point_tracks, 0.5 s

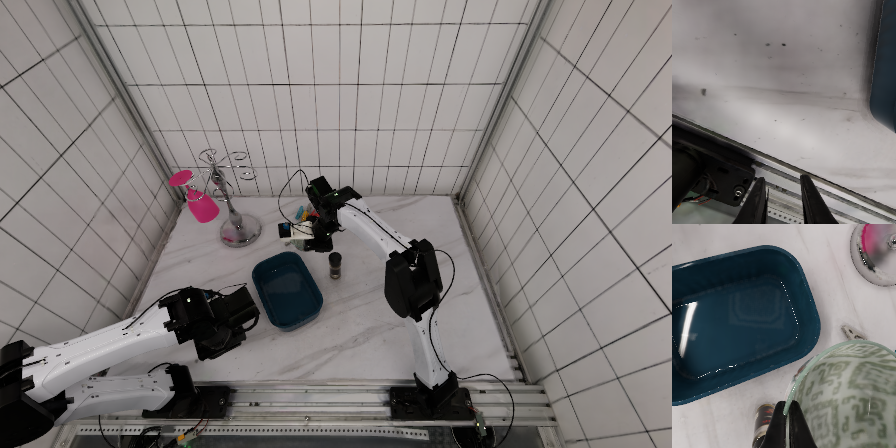R -84 67 873, -47 53 71, -15 -84 52, 5. L -265 292 734, -7 52 85, 88 -37 30, 22. Camera 870, -1 -65 -76
0: (325.6, 225.6, 0.788)
1: (307.7, 250.9, 0.866)
2: (306.9, 243.3, 0.879)
10: (214.9, 332.9, 0.632)
11: (236.7, 338.7, 0.740)
12: (219.7, 347.1, 0.728)

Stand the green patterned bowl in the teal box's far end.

0: (287.9, 258.0, 0.726)
1: (272.0, 272.1, 0.819)
2: (273.7, 265.3, 0.828)
10: (215.0, 332.9, 0.632)
11: (236.8, 338.7, 0.740)
12: (219.6, 347.1, 0.728)
